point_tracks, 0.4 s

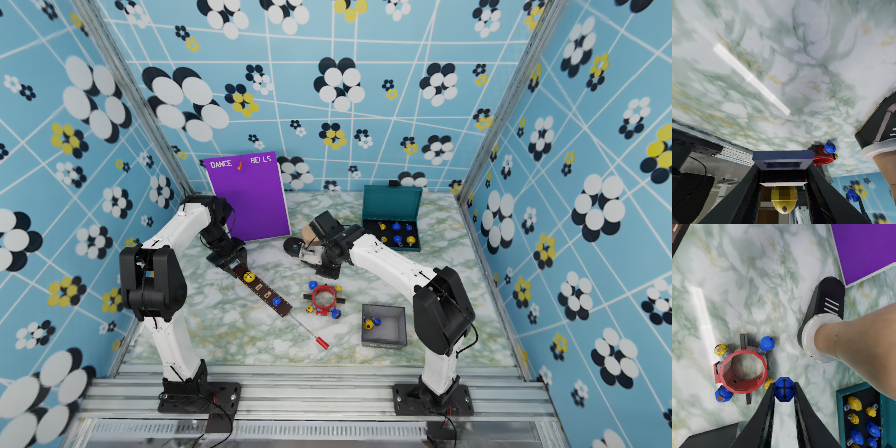R -42 128 854, -32 37 87, 17 -88 44, 20. L -296 142 868, 28 77 58, 62 -60 50, 40. Camera 880, 0 -63 -78
0: (334.5, 255.6, 0.749)
1: (320.7, 272.8, 0.845)
2: (323.3, 260.2, 0.862)
10: (219.3, 241.6, 0.799)
11: (247.0, 263.7, 0.883)
12: (231.5, 277.1, 0.853)

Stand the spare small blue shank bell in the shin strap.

0: (320.5, 259.9, 0.722)
1: (300.4, 268.3, 0.818)
2: (303.2, 262.1, 0.826)
10: (219.3, 241.6, 0.799)
11: (242.0, 268.0, 0.873)
12: (236.8, 272.5, 0.863)
